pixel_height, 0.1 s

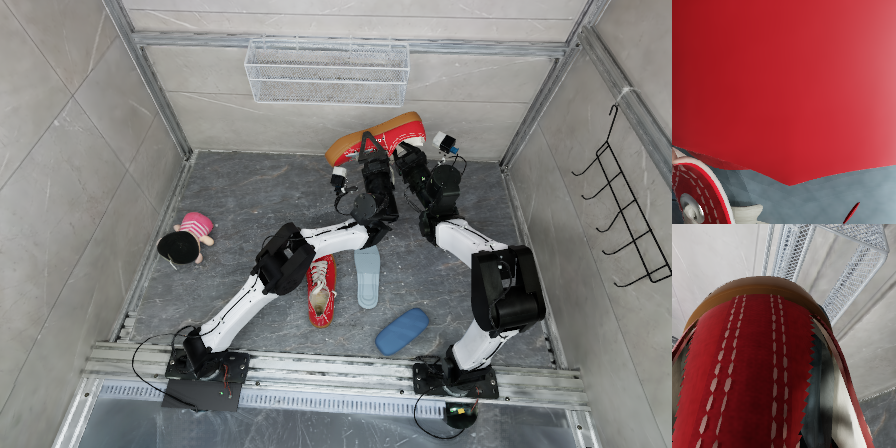R 148 610 649, -46 -19 87, 25 91 34, 4. L 82 618 655, -21 -38 90, -19 -89 -42, 86. Camera 938, 0 83 56, 100 0 0

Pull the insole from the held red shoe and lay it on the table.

R397142336503499501500 L368143322499498499459
